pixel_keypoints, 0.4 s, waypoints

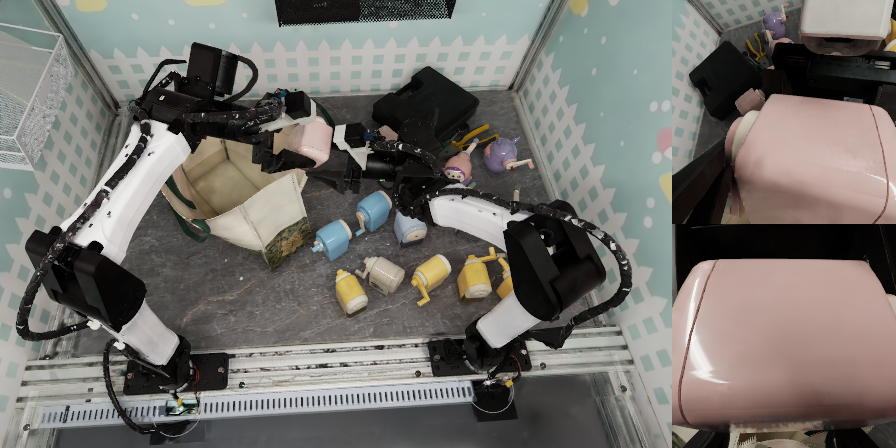R -36 -123 764, -99 -14 9, 16 -95 28, 61. L -47 -145 712, 87 11 47, -1 98 -21, 78. Camera 873, 0 -49 -87

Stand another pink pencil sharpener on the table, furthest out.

R545412495479414503482384487 L408354513473425510475334518
